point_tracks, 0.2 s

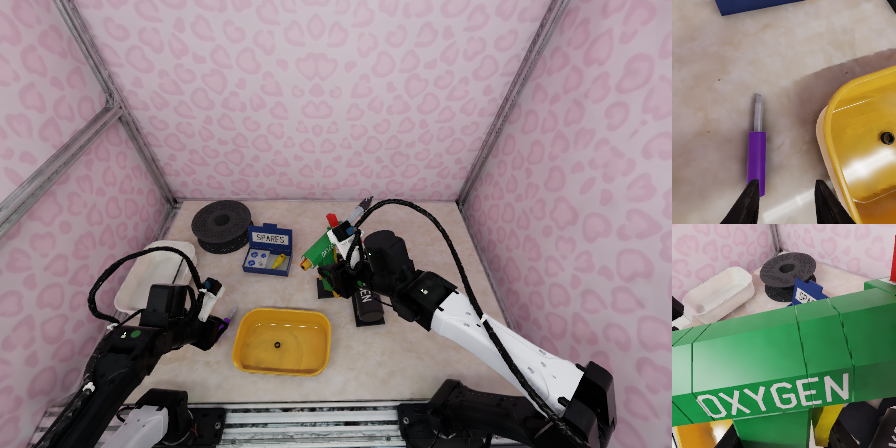R -14 97 673, -71 -8 70, 66 -41 63, 45. L -299 253 740, 25 19 95, 92 24 -29, 38. Camera 828, 3 -66 -75
0: (371.1, 276.6, 0.589)
1: (319.9, 273.3, 0.652)
2: (339.0, 259.1, 0.693)
10: (182.2, 331.2, 0.626)
11: (227.1, 327.8, 0.731)
12: (208.8, 319.9, 0.748)

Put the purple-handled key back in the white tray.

0: (371.0, 276.5, 0.589)
1: (326.7, 268.1, 0.667)
2: (332.5, 263.8, 0.679)
10: (179.1, 329.3, 0.646)
11: (218.0, 332.1, 0.753)
12: (199.7, 323.1, 0.766)
